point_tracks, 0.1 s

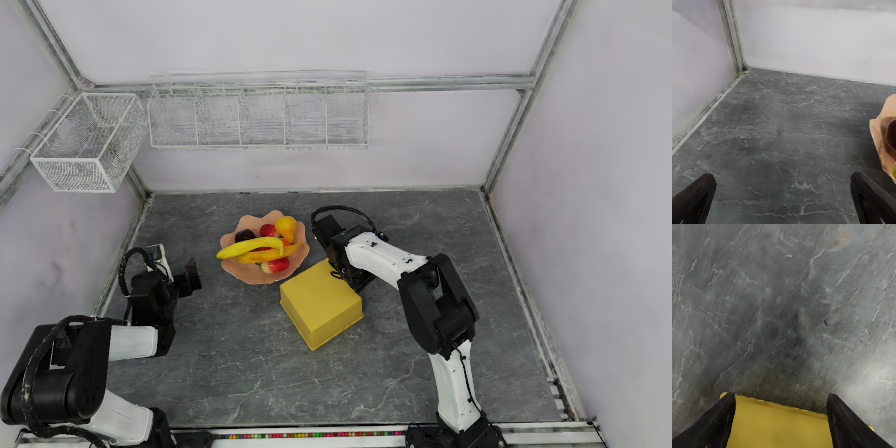R 50 132 965, 17 33 93, 66 66 -36, 66. L -417 109 922, -23 -52 82, 97 -19 15, 97. Camera 892, -1 -63 -77
0: (348.7, 263.1, 0.854)
1: (344.0, 262.2, 0.981)
2: (366.1, 285.4, 0.950)
10: (164.1, 299.6, 0.823)
11: (195.4, 262.2, 0.931)
12: (147.7, 271.8, 0.914)

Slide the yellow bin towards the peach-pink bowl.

0: (347.1, 265.5, 0.838)
1: (342.5, 264.3, 0.965)
2: (364.6, 288.0, 0.934)
10: (164.1, 299.6, 0.823)
11: (195.4, 262.2, 0.931)
12: (147.7, 271.8, 0.913)
